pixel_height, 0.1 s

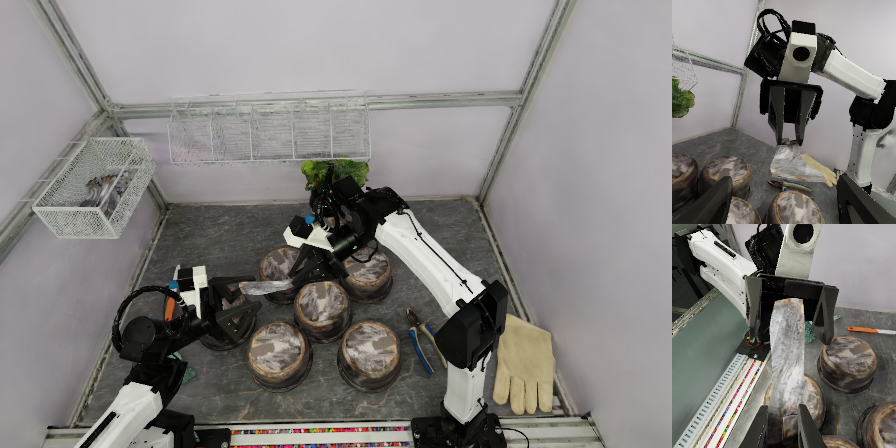R -90 573 361, -82 40 -42, -39 16 91, 22. L -177 584 332, 88 -22 41, 35 -28 -90, 75. Camera 893, -2 76 65, 100 2 0

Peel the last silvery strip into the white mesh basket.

R297277316499501499489 L252286330507497498501
